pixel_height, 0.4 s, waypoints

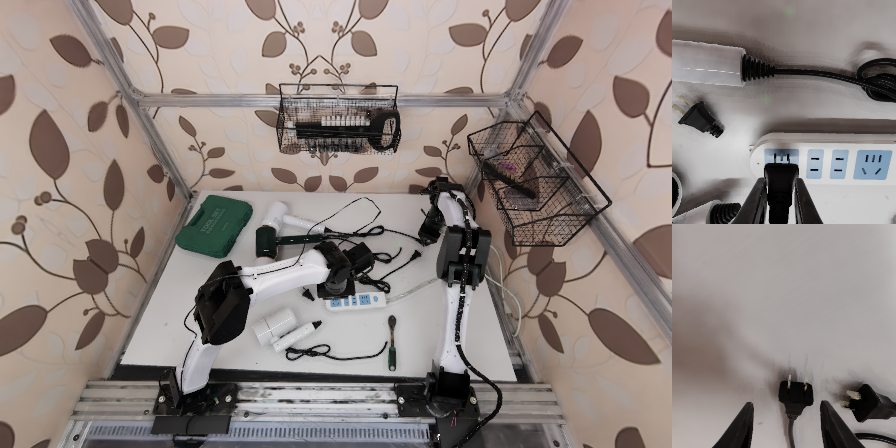R 320 839 616, 3 100 8, -53 8 -85, 46. L -8 800 389, -1 98 20, 100 0 8, 19. Camera 878, -1 78 63, 100 1 0

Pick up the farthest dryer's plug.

R426242016495500501501 L336292080500500500481
